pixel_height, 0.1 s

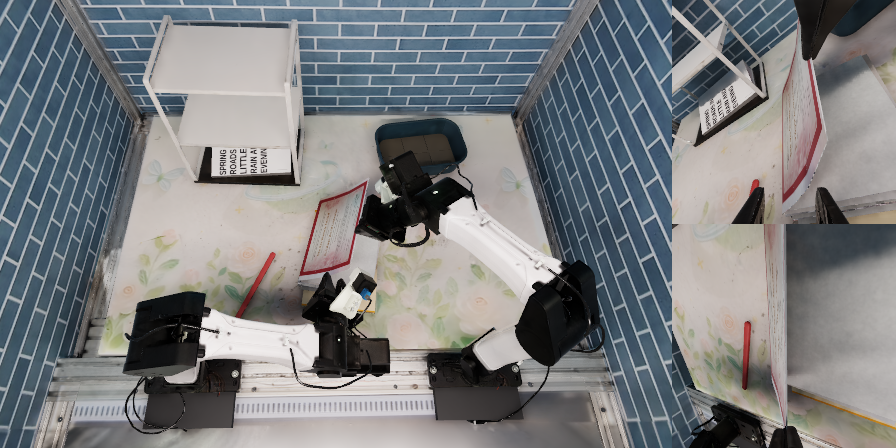R 67 782 395, -56 82 13, 80 58 -17, 0. L 9 794 280, 1 36 93, 82 53 -21, 30. Camera 963, 2 89 46, 100 -2 0

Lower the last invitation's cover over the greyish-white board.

R361230182499500500500 L314279168488504484502
